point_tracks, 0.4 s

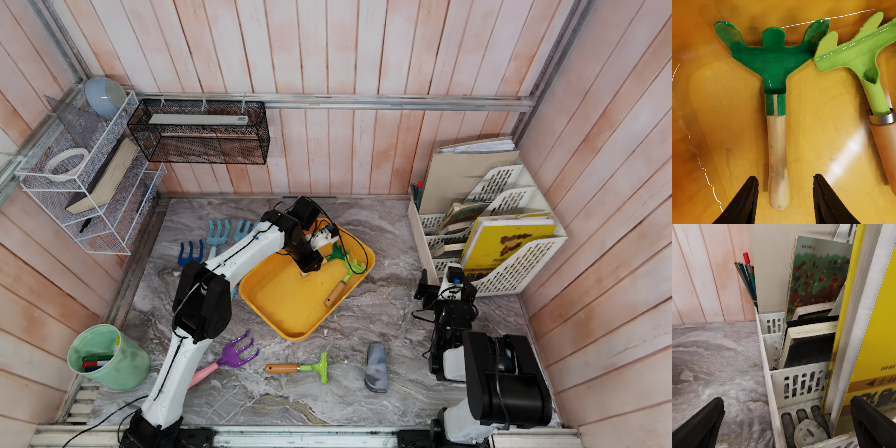R 277 133 912, 15 -68 71, 99 11 -10, 89. L -67 111 1024, 27 46 85, 55 64 -53, 39. Camera 933, 0 -61 -79
0: (446.9, 316.3, 0.827)
1: (422.1, 273.1, 0.918)
2: (465.1, 278.5, 0.907)
10: (297.6, 245.7, 0.923)
11: (318.1, 269.7, 1.009)
12: (307.5, 255.5, 1.040)

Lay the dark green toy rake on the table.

0: (446.8, 316.2, 0.826)
1: (422.1, 273.0, 0.917)
2: (465.1, 278.4, 0.907)
10: (300.2, 250.6, 0.953)
11: (318.9, 273.0, 1.042)
12: (308.3, 259.3, 1.071)
